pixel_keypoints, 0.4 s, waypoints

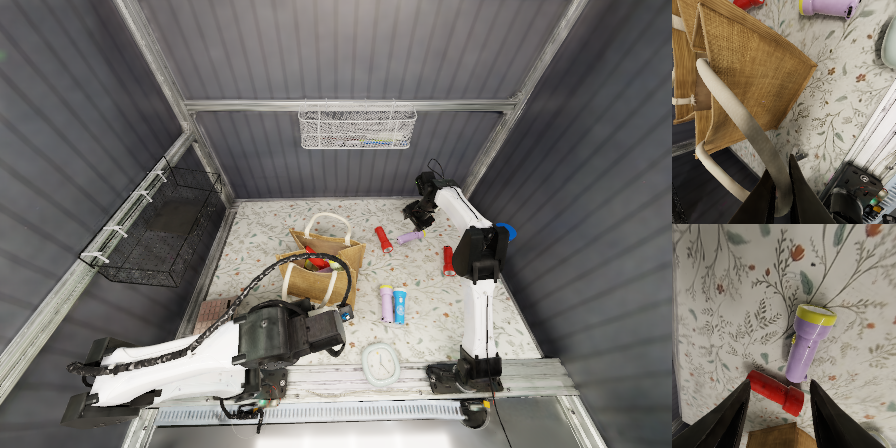R 307 0 904, -10 46 88, 50 79 -36, 57. L -69 227 565, 8 8 99, 27 96 -10, 10. Camera 796, 0 -63 -78

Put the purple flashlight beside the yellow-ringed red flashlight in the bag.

R590480520572493520584518505 L461660499475637500473626498
